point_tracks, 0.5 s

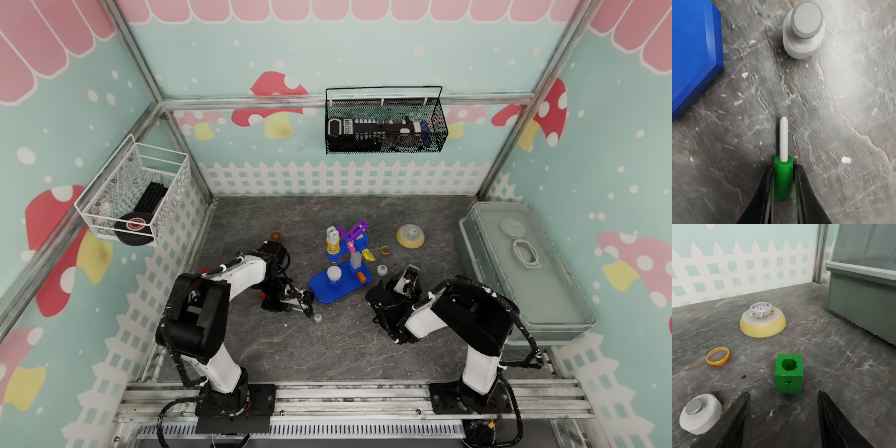R 231 174 921, 45 -54 71, 88 38 -27, 51. L -151 258 905, 25 65 72, -25 76 -60, 13. Camera 883, 0 -63 -78
0: (396.8, 306.1, 0.836)
1: (397.7, 273.6, 0.931)
2: (418.8, 283.2, 0.912)
10: (272.2, 287.2, 0.819)
11: (286.0, 310.9, 0.895)
12: (289.7, 301.2, 0.915)

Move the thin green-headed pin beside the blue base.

0: (396.8, 306.0, 0.840)
1: (398.8, 273.5, 0.934)
2: (420.2, 283.6, 0.912)
10: (272.2, 287.2, 0.819)
11: (286.7, 309.0, 0.899)
12: (288.9, 303.1, 0.911)
